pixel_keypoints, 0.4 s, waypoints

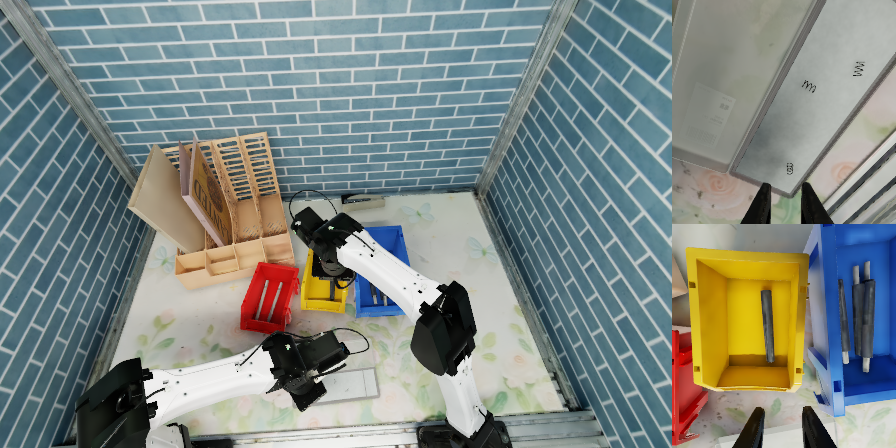R 3 122 837, 6 38 92, 100 3 -8, 24. L -64 372 764, 10 57 81, 57 64 -52, 18. Camera 888, -2 -62 -79

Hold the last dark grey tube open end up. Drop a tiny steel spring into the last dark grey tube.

R488559539481574536502577535 L463730500476763494465736499
